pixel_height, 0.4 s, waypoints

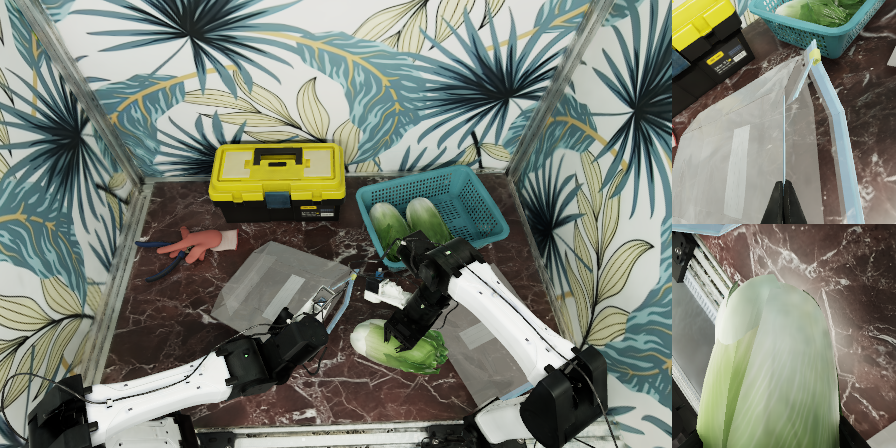R 124 805 265, -38 87 -31, 57 48 66, 64. L -47 817 326, 26 60 76, 82 28 -51, 1. Camera 996, 0 83 56, 100 -1 0

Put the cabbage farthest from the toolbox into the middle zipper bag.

R392337211509500511495 L311314178500500500499
